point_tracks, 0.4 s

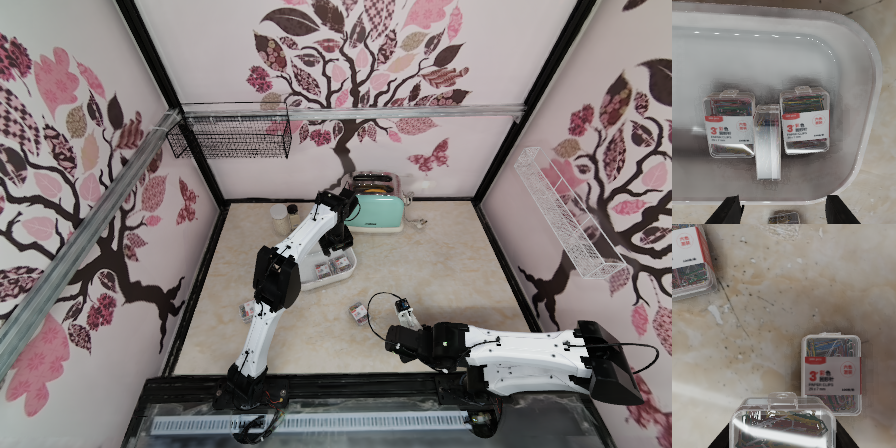R 201 326 777, -8 22 97, 95 -28 14, 49. L -1 91 915, 2 59 81, 93 -31 20, 48. Camera 886, -1 -64 -76
0: (422.3, 347.0, 0.660)
1: (395.0, 341.8, 0.772)
2: (417.0, 333.7, 0.781)
10: (334.9, 230.9, 0.818)
11: (345.1, 247.7, 0.922)
12: (326.4, 254.4, 0.908)

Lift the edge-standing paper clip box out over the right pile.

0: (420.2, 346.3, 0.659)
1: (393.0, 338.8, 0.771)
2: (411.4, 332.7, 0.781)
10: (334.7, 233.0, 0.828)
11: (343.5, 250.5, 0.931)
12: (325.2, 256.7, 0.915)
